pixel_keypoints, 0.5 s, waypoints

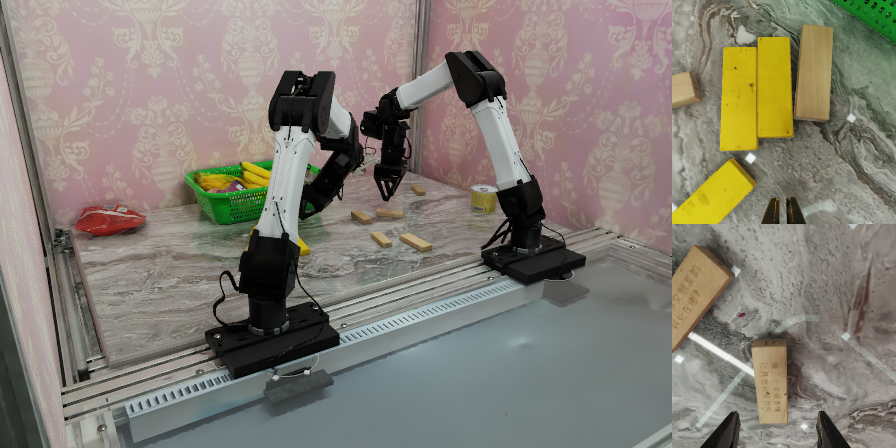R 143 -81 1418, -4 92 39, 37 -35 86, 47. L -78 -23 1267, -52 67 53, 38 -37 85, 3. Camera 492, -1 -93 -36

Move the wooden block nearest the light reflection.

R556394498552463498557453494 L494436499470488494467492498
